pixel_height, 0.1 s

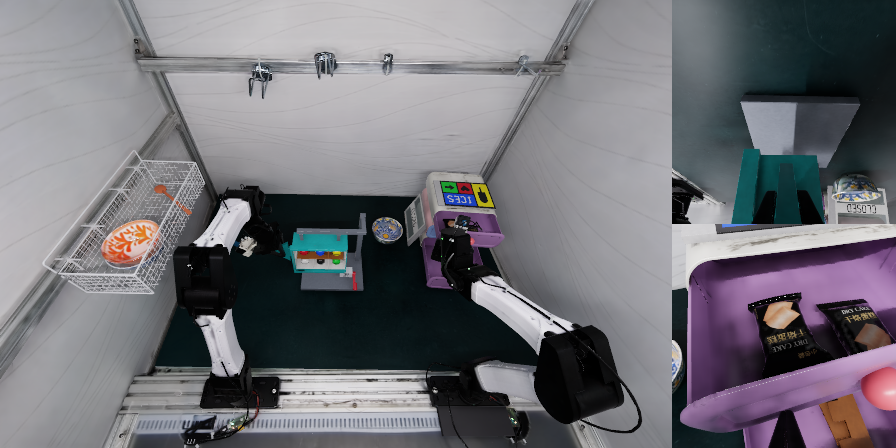R 368 685 501, 34 49 80, 93 -4 -37, 0. L -164 721 487, 42 91 -2, 0 2 100, 10. Camera 865, 1 76 64, 100 -1 0

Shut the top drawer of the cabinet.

R449233185512501496500 L282252144500500500490
